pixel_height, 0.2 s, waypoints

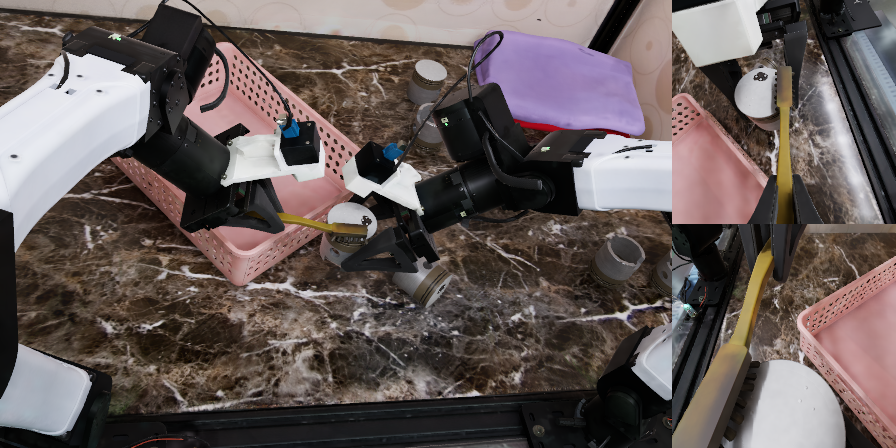R 126 572 461, -79 60 -13, -15 2 99, 55. L 34 523 438, 73 68 5, -2 10 -100, 10. Camera 703, 15 76 64, 98 -19 0

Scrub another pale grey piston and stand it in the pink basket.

R348237136500499502459 L255217168494489505490
